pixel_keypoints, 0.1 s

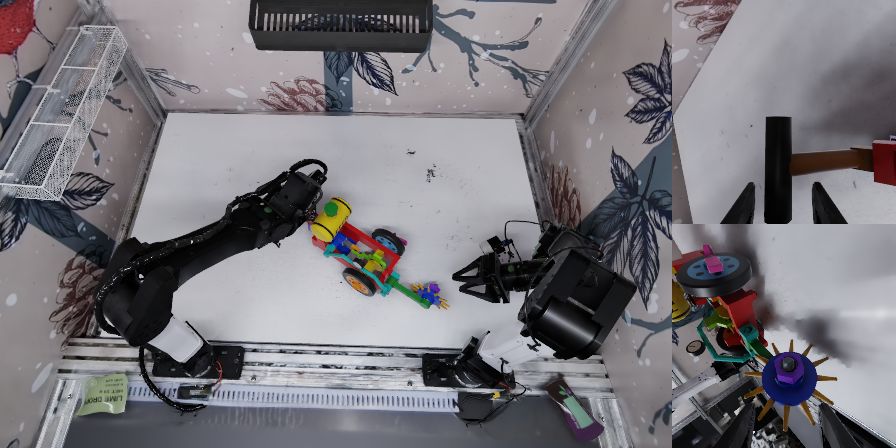R 283 132 849, -80 21 56, 53 69 49, 43. L -120 -57 911, -9 -30 95, 67 69 28, 36. Camera 908, -1 -45 -89

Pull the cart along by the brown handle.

R678580519617574511627602518 L449485500458475499443455501
